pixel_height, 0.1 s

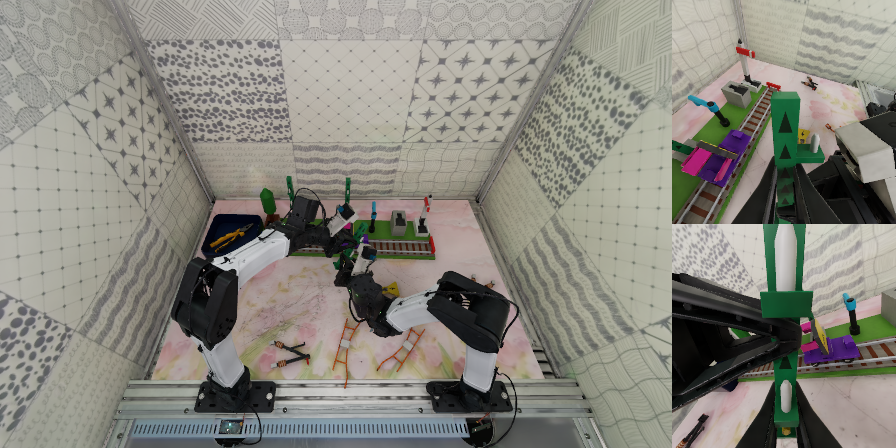R 28 728 480, -28 12 95, 86 47 20, 16. L 49 671 498, 86 48 19, 28 -13 -95, 16. Camera 878, 0 76 64, 100 0 0

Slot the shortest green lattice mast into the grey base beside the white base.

R345257150500500500484 L353241207500500500522
